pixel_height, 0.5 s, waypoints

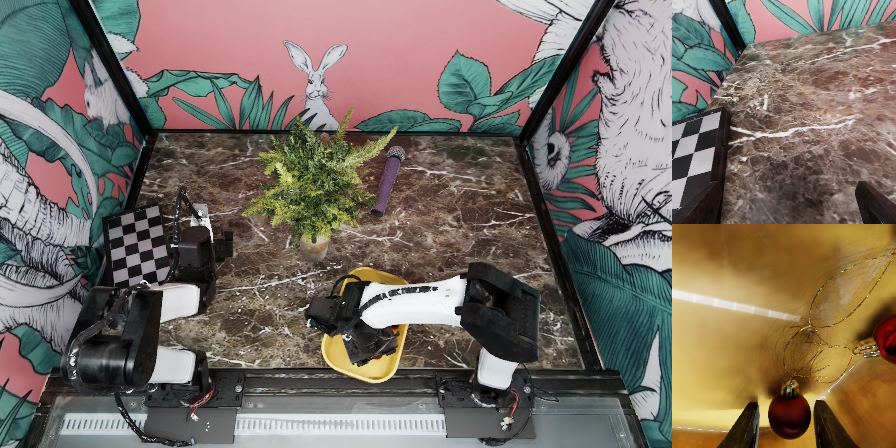R 102 899 233, 24 97 -7, 92 -20 32, 39. L -309 843 505, -27 43 86, 96 22 19, 94. Camera 924, 2 85 53, 100 -2 0

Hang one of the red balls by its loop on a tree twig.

R375354024500500500482 L201232081
